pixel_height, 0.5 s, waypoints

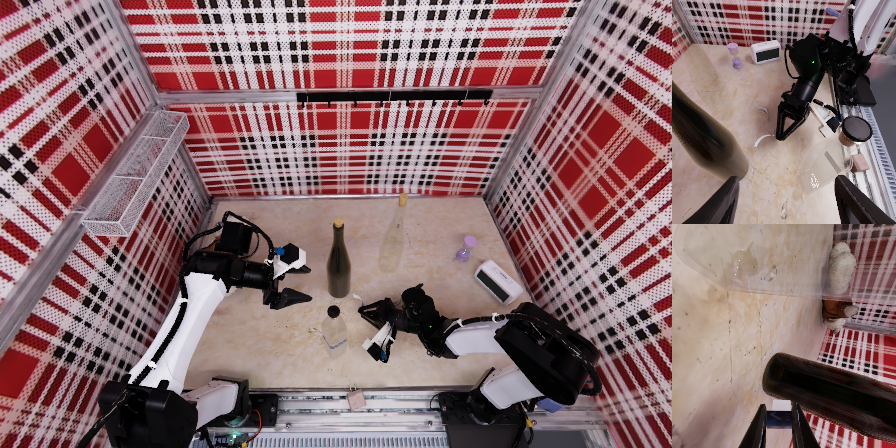R 72 822 349, -81 46 36, -42 -89 20, 19. L -78 621 335, 89 46 6, 9 -4 -100, 70. Camera 898, -1 77 64, 100 1 0

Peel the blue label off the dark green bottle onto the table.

R364320051496507492494 L307303276503501497501
